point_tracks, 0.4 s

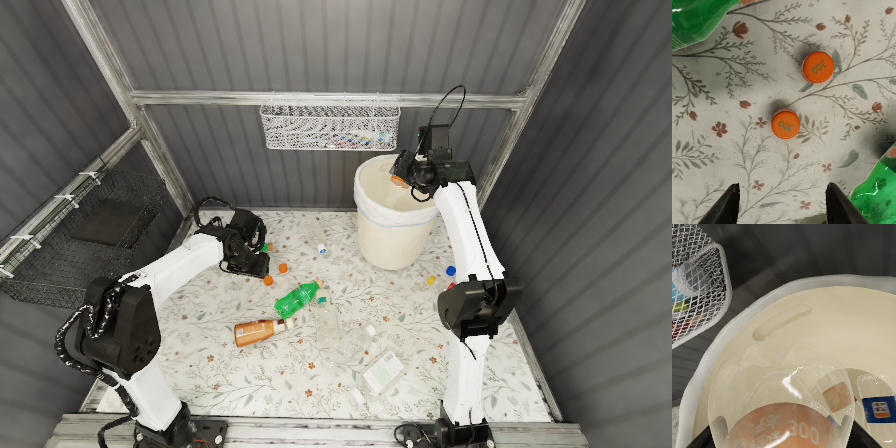R 196 -146 774, -8 -21 98, 86 48 17, 59. L -236 140 834, 10 44 89, 98 14 -17, 47. Camera 809, -1 -68 -74
0: (422.6, 172.8, 0.657)
1: (394.4, 164.4, 0.767)
2: (417.7, 178.8, 0.780)
10: (241.9, 257.4, 0.727)
11: (268.2, 272.4, 0.828)
12: (247.6, 268.6, 0.840)

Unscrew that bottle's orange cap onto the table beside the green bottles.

0: (416.1, 178.6, 0.708)
1: (396.3, 176.1, 0.824)
2: (407.7, 181.7, 0.829)
10: (228.3, 250.3, 0.655)
11: (259.4, 266.5, 0.758)
12: (236.8, 262.4, 0.770)
